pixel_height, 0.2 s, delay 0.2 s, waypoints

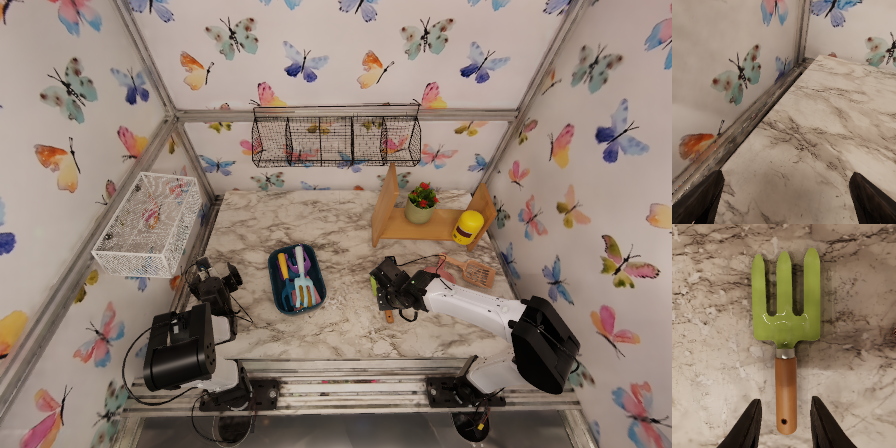R 167 820 354, -4 93 37, 99 0 10, 35. L -381 801 430, -44 30 85, 88 -2 47, 93. Camera 902, 0 79 62, 100 0 0

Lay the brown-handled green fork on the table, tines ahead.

R389299073500500500501 L215272101500501500500
